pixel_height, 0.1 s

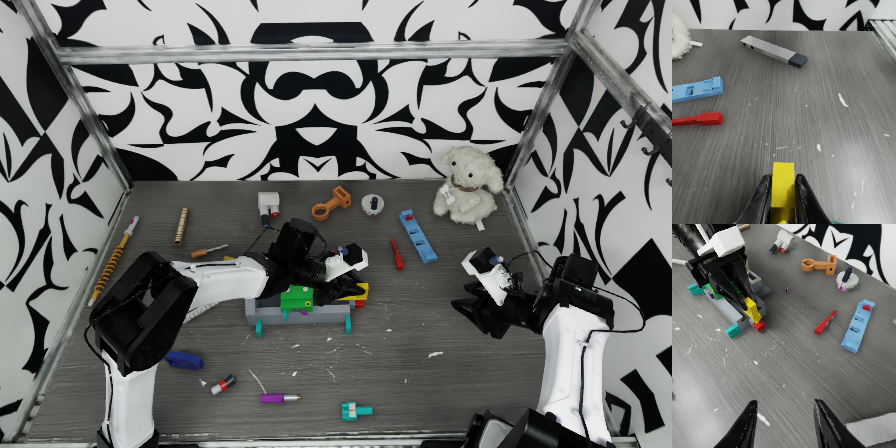R 240 665 377, -59 59 55, 67 -1 74, 40. L 48 757 452, 87 49 4, 4 0 -100, 14. Camera 861, 0 77 64, 100 0 0

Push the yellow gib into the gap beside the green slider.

R464297196500500500499 L358288102500500500486
